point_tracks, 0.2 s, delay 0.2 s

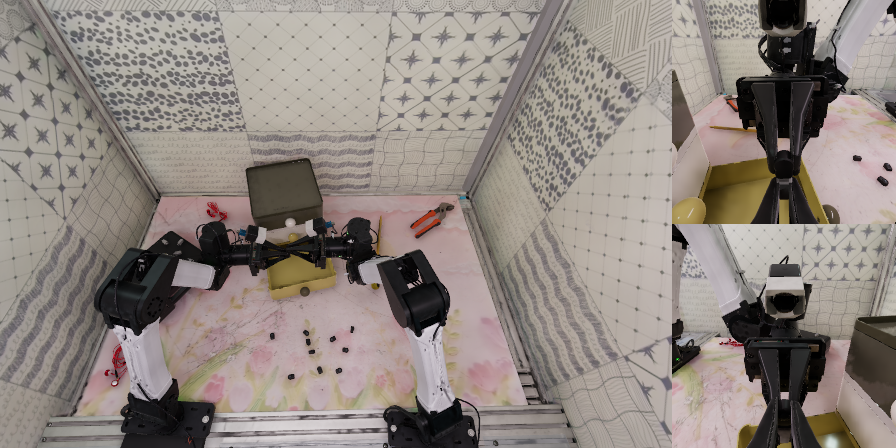R -118 65 867, -100 2 -8, -7 -79 61, 11. L -137 81 886, 100 -2 7, 6 80 -60, 9. Camera 908, 1 -61 -79
0: (336.6, 247.3, 0.877)
1: (291.4, 253.5, 0.858)
2: (291.6, 243.8, 0.877)
10: (240.4, 255.1, 0.877)
11: (285.3, 258.4, 0.877)
12: (285.6, 249.3, 0.894)

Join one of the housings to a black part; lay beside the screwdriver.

0: (336.6, 247.1, 0.876)
1: (291.4, 251.5, 0.860)
2: (291.5, 245.2, 0.872)
10: (239.7, 254.5, 0.873)
11: (284.9, 256.1, 0.876)
12: (285.1, 249.8, 0.888)
